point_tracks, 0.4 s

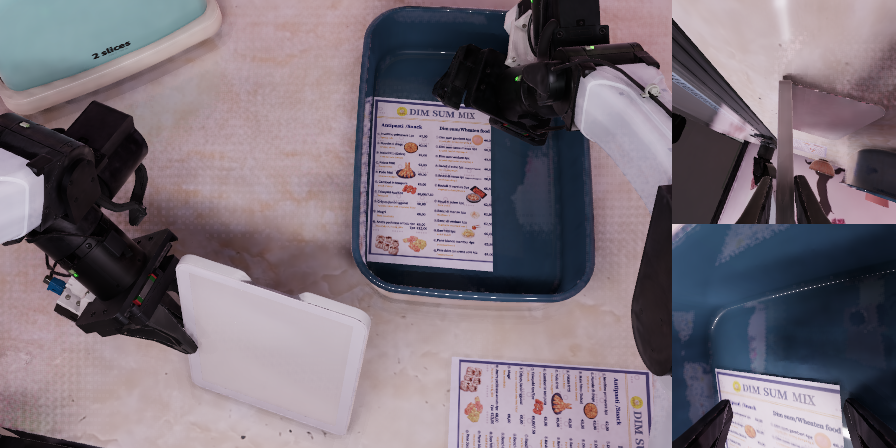R 157 -141 892, -39 -5 92, 87 32 38, 77. L -140 104 728, 57 66 49, 32 -73 61, 14. Camera 808, 0 -38 -93
0: (536.4, 91.0, 0.781)
1: (437.5, 86.1, 0.873)
2: (504.4, 117.9, 0.910)
10: (96.6, 252.2, 0.670)
11: (196.2, 319.1, 0.738)
12: (180.6, 348.3, 0.718)

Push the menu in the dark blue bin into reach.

0: (505.0, 82.5, 0.765)
1: (429.2, 98.9, 0.881)
2: (518.2, 113.3, 0.888)
10: (96.5, 252.9, 0.669)
11: (191.1, 325.8, 0.736)
12: (182.0, 343.0, 0.723)
